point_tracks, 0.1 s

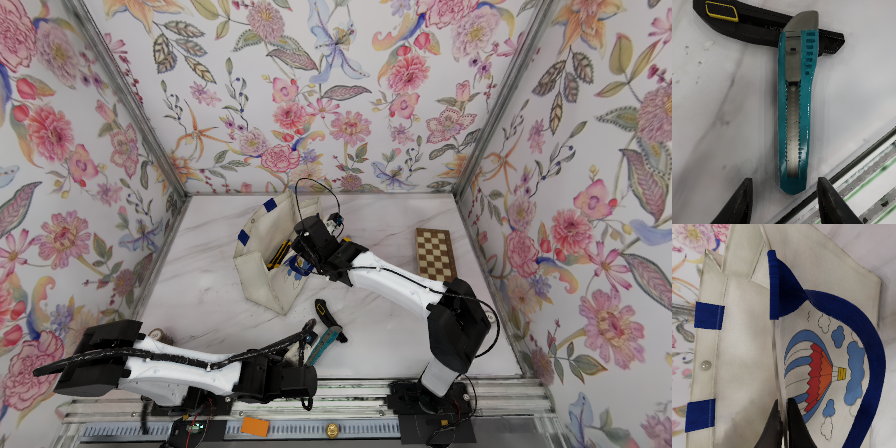R -94 52 823, -42 -16 89, 65 63 42, 6. L -92 371 771, 29 20 94, 80 49 -35, 48. Camera 873, 0 -64 -77
0: (318.2, 253.0, 0.716)
1: (299.5, 239.5, 0.818)
2: (306.0, 245.1, 0.829)
10: (279.9, 377.7, 0.659)
11: (311.0, 372.9, 0.759)
12: (291.6, 356.2, 0.783)

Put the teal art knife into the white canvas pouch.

0: (318.2, 253.0, 0.716)
1: (300.3, 240.2, 0.819)
2: (305.3, 244.5, 0.827)
10: (286.1, 376.6, 0.682)
11: (317.2, 372.1, 0.780)
12: (298.3, 355.8, 0.806)
